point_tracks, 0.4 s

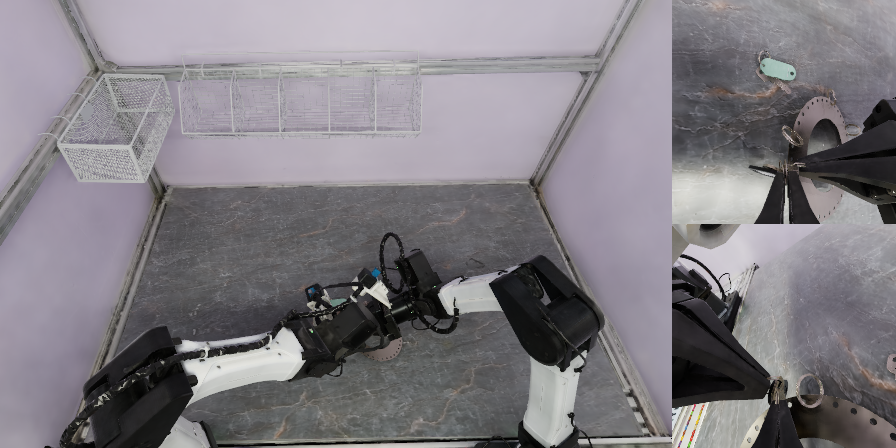R 41 227 855, -90 43 9, -5 -30 95, 2. L 13 232 832, 18 9 98, 90 -43 -12, 2. Camera 871, 0 -64 -77
0: (405.6, 306.4, 0.844)
1: (355.3, 332.0, 0.844)
2: (354.3, 326.4, 0.865)
10: (331.6, 346.4, 0.715)
11: (347.0, 332.2, 0.831)
12: (337.7, 336.3, 0.833)

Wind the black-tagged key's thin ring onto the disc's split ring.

0: (405.2, 305.6, 0.844)
1: (354.6, 330.5, 0.843)
2: (354.2, 326.7, 0.863)
10: (332.2, 347.7, 0.716)
11: (345.6, 330.0, 0.833)
12: (337.0, 333.7, 0.836)
